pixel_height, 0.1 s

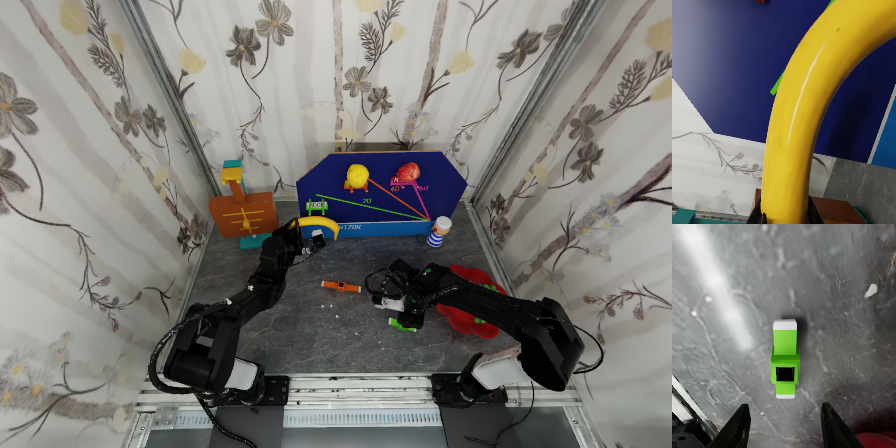R 229 830 301, 0 100 -1, 29 0 96, 46. L -117 678 545, 21 7 98, 25 96 -13, 21. Camera 912, 1 78 63, 100 -1 0

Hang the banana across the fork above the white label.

R407318082500500500499 L294217270515498496479
